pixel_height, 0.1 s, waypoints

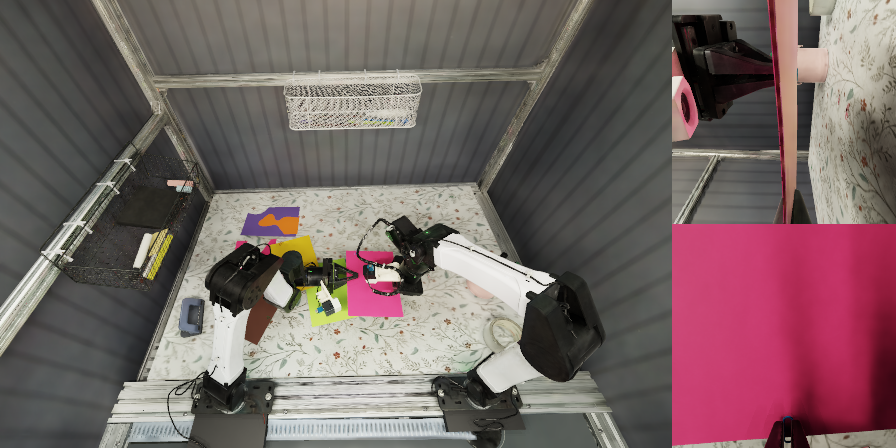R 151 711 325, -18 98 1, 5 0 100, 6. L 30 718 368, 100 2 1, -2 100 -4, 1. Camera 821, -2 79 62, 100 3 0

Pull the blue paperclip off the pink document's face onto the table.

R406291100497500496494 L354276104502500499499
